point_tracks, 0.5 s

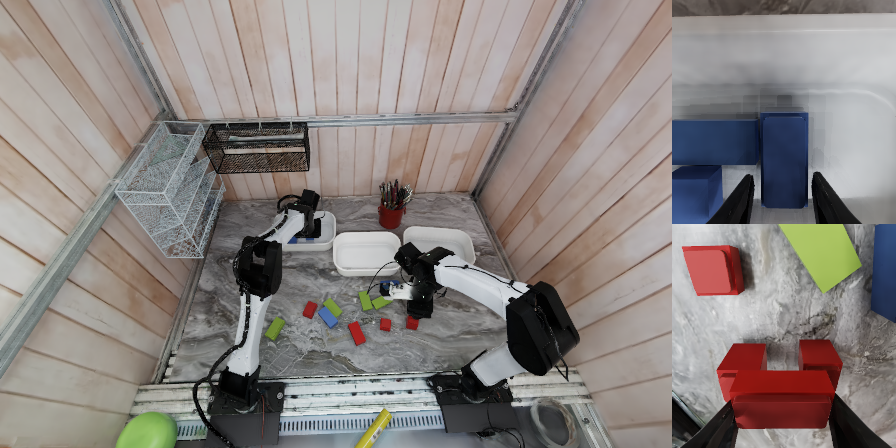R 244 253 851, 5 65 76, 23 -75 63, 63. L -104 37 1091, 1 28 96, 100 -1 -1, 42. Camera 897, -2 -63 -78
0: (423.5, 288.1, 0.761)
1: (415.3, 320.0, 0.825)
2: (416.6, 294.7, 0.877)
10: (305.7, 224.9, 0.975)
11: (317.2, 233.3, 1.090)
12: (301.3, 233.4, 1.091)

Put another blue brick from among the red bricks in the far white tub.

0: (424.0, 288.7, 0.763)
1: (416.3, 313.9, 0.841)
2: (416.7, 301.1, 0.868)
10: (302.9, 221.6, 0.889)
11: (317.8, 233.2, 0.999)
12: (301.0, 230.8, 1.007)
